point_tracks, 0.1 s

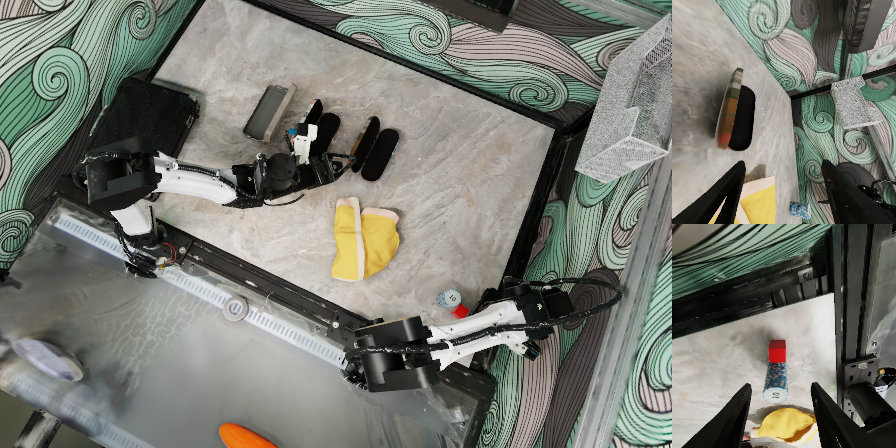R 308 207 878, -1 25 97, -65 74 -20, 60. L 18 -141 925, 88 -33 34, 36 -2 -93, 75. Camera 1010, 0 -24 -97
0: (497.7, 316.4, 0.761)
1: (486.1, 303.6, 0.885)
2: (465.2, 332.0, 0.870)
10: (296.8, 178.5, 0.883)
11: (352.0, 159.9, 0.880)
12: (336.5, 166.5, 0.969)

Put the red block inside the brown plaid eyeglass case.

0: (499.0, 315.7, 0.768)
1: (485.3, 300.9, 0.893)
2: (464.6, 329.3, 0.878)
10: (296.8, 178.4, 0.883)
11: (352.1, 159.9, 0.880)
12: (336.4, 166.6, 0.970)
